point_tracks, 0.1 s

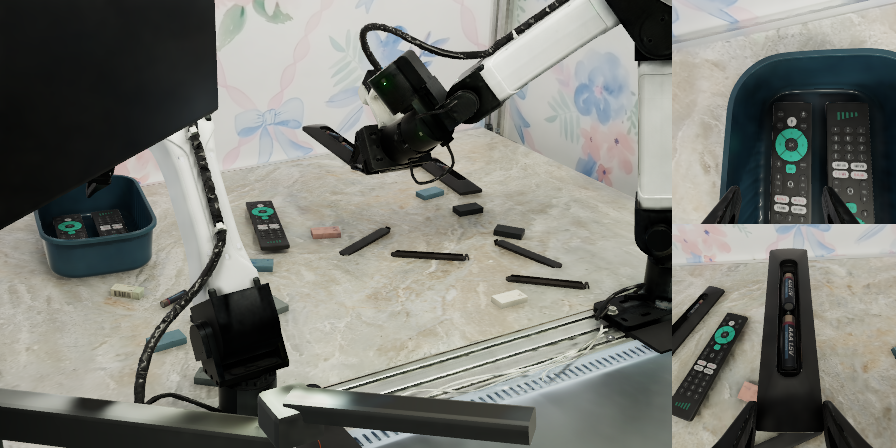R 49 -95 1494, -45 22 87, 86 -15 48, 43. L -393 -52 1464, -32 57 76, 92 -1 39, 50. Camera 639, 1 -92 -40
0: (409.7, 137.1, 1.390)
1: (350.9, 163.2, 1.479)
2: (386.5, 158.1, 1.509)
10: (79.2, 137.2, 1.373)
11: (93.2, 189.0, 1.478)
12: (44.2, 188.6, 1.450)

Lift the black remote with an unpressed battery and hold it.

0: (431.0, 132.0, 1.348)
1: (363.9, 156.5, 1.428)
2: (391.5, 152.8, 1.460)
10: (79.6, 127.9, 1.365)
11: (92.3, 178.1, 1.472)
12: (43.6, 176.9, 1.444)
